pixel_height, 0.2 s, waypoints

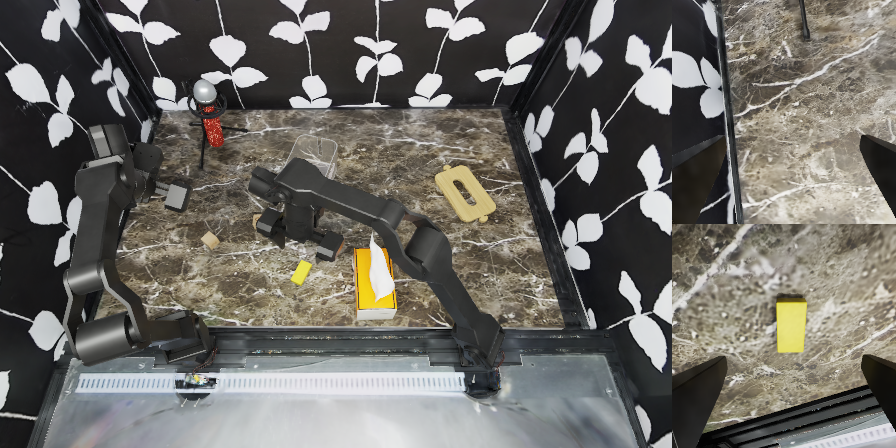R -92 764 352, -7 98 -16, 91 0 -41, 86. L -420 678 476, -18 82 54, 93 31 -17, 86. Camera 859, -1 87 49, 100 1 0

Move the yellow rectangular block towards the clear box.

R300259070 L154187181500500500500
